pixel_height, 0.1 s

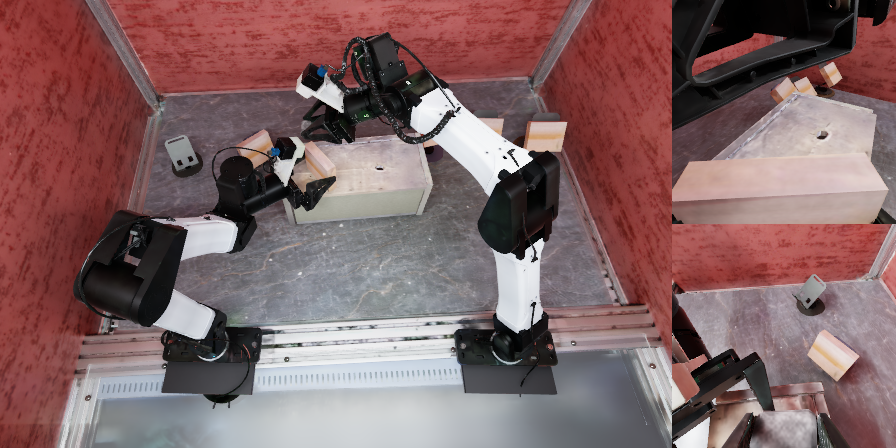R -60 582 518, -87 50 5, 6 -1 100, 35. L -46 659 475, 82 10 56, 56 -2 -83, 87. Camera 845, -1 89 46, 100 1 0

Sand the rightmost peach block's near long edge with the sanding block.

R312127260498500499495 L319162200505501499460
